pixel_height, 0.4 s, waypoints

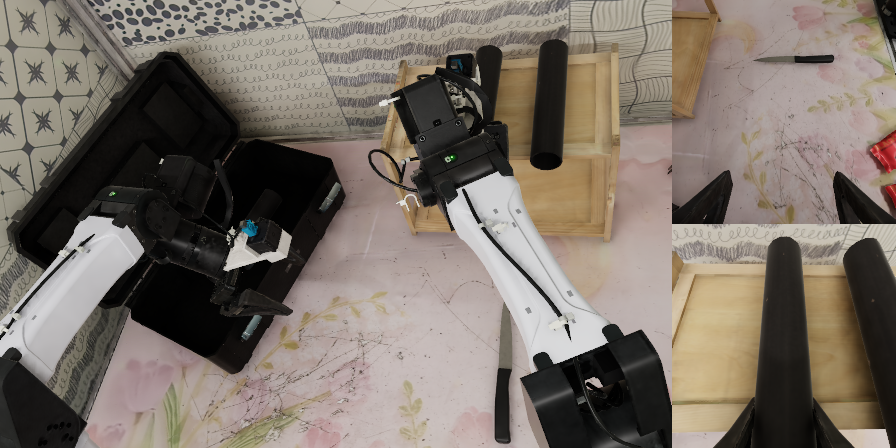R -6 631 537, 18 65 74, 97 -2 -22, 37. L -281 670 390, 69 71 -15, -19 -1 -98, 75. Camera 866, -25 79 56, 95 30 0

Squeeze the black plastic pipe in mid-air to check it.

R457155292506486502463 L287283196500500500500
